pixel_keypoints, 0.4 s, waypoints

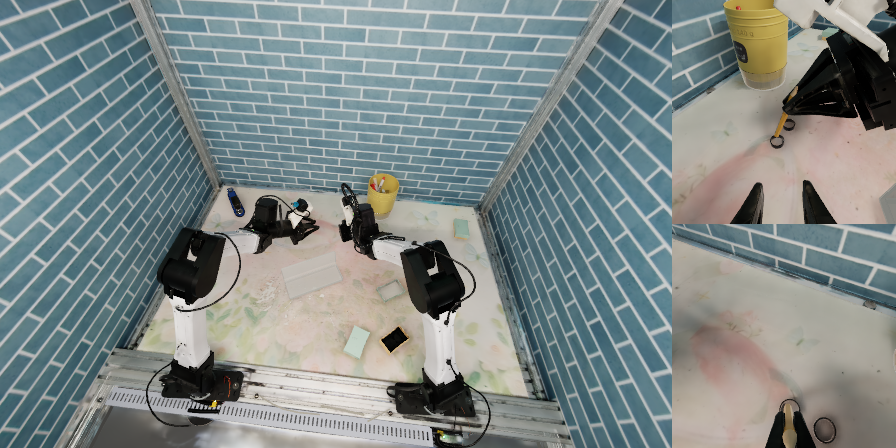R 32 -6 1006, -36 -27 89, 91 -32 27, 6. L -75 4 959, 84 -10 54, 44 70 -56, 26. Camera 861, 2 -64 -77

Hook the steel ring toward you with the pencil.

R524505465503498462506497463 L449500527484515503481497513
